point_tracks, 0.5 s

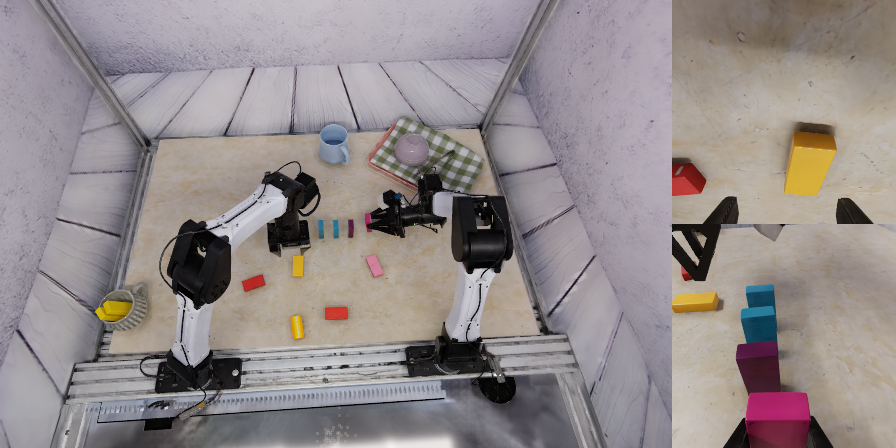R 102 -9 1030, -95 13 29, 4 -86 51, 28. L -122 74 976, -3 63 78, 99 -10 11, 52. Camera 955, 0 -48 -88
0: (414.4, 215.1, 0.995)
1: (371.9, 228.2, 1.018)
2: (371.7, 213.9, 1.043)
10: (287.2, 223.6, 0.882)
11: (304.1, 250.1, 0.980)
12: (277.3, 252.9, 0.972)

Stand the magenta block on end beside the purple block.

0: (413.8, 215.9, 1.005)
1: (371.5, 227.6, 1.009)
2: (370.0, 215.9, 1.027)
10: (292.3, 221.6, 0.887)
11: (309.7, 252.3, 0.975)
12: (282.7, 252.8, 0.974)
